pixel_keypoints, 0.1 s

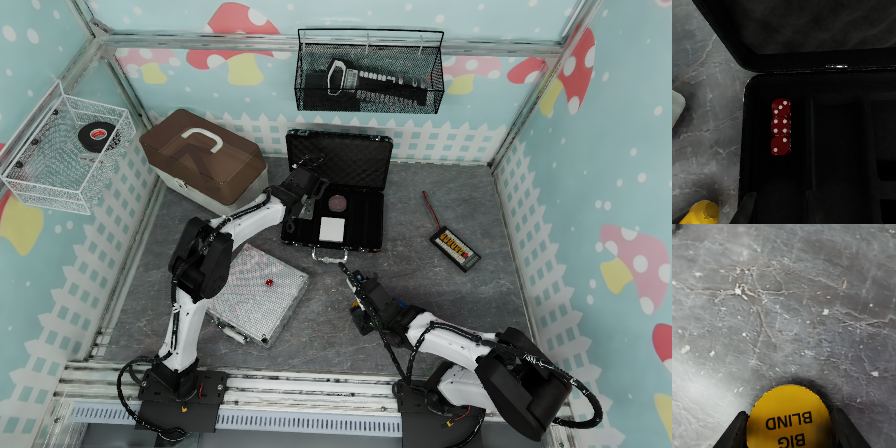R 70 225 950, -30 6 95, 85 -43 30, 48. L -118 -58 1069, -6 -7 100, 99 15 7, 26. Camera 945, 2 -53 -85

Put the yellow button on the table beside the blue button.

R544636505516629506534613502 L459471506468470505456467506
